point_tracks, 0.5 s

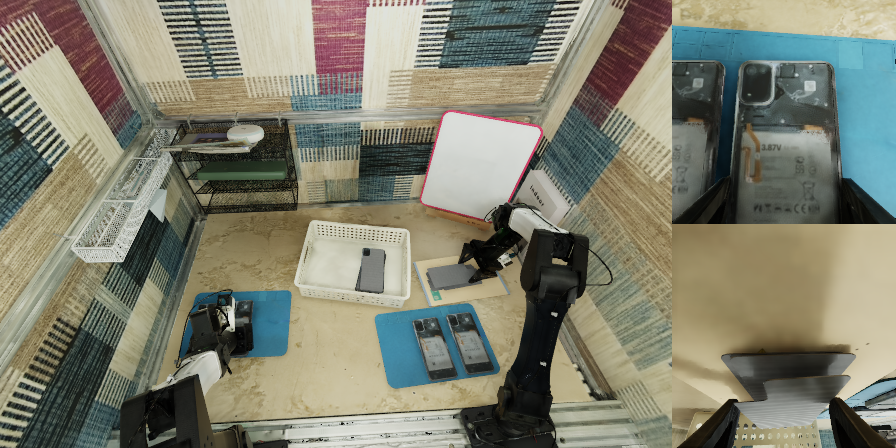R 413 146 974, -41 67 62, 19 73 -66, 69. L -280 301 868, -2 7 100, 100 -8 3, 76. Camera 879, -2 -65 -76
0: (495.7, 246.6, 0.900)
1: (461.4, 259.1, 1.003)
2: (474.7, 282.5, 0.945)
10: (221.1, 345.4, 0.748)
11: (253.2, 330.0, 0.870)
12: (218.5, 333.2, 0.867)

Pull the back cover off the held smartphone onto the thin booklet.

0: (495.0, 246.7, 0.899)
1: (461.5, 259.6, 1.003)
2: (473.9, 281.8, 0.948)
10: (221.3, 346.1, 0.751)
11: (250.2, 330.8, 0.872)
12: (221.6, 333.5, 0.870)
